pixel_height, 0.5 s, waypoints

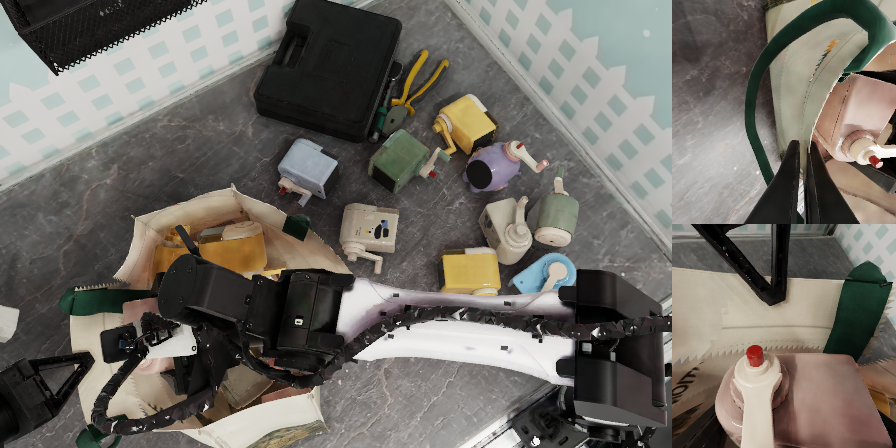R -201 645 102, -76 65 0, -20 -24 95, 86. L -288 633 65, 53 62 58, 67 -73 16, 3. Camera 820, 0 94 35, 100 0 0

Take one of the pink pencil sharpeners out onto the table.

R193232287504514508494 L081364188500500500497
